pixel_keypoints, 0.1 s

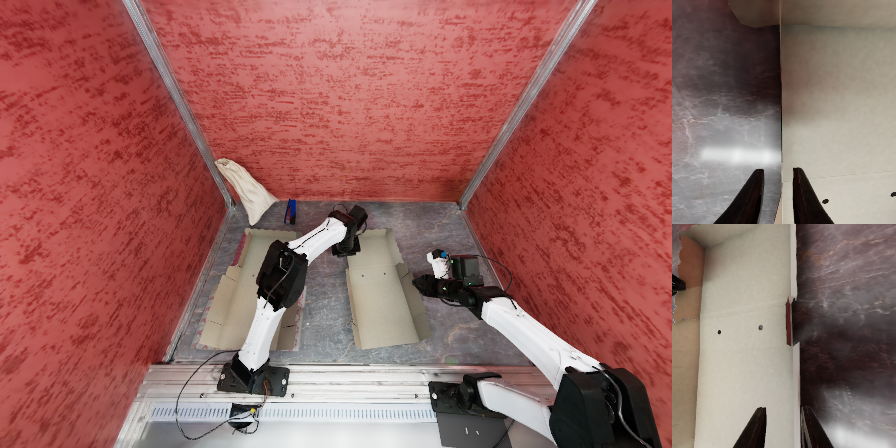R 282 202 756, -42 10 90, 90 20 39, 23. L 39 116 866, 6 48 87, 99 -14 1, 20. Camera 800, 1 -63 -77

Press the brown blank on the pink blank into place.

R616593478577584477590587483 L500514459509534465493536463
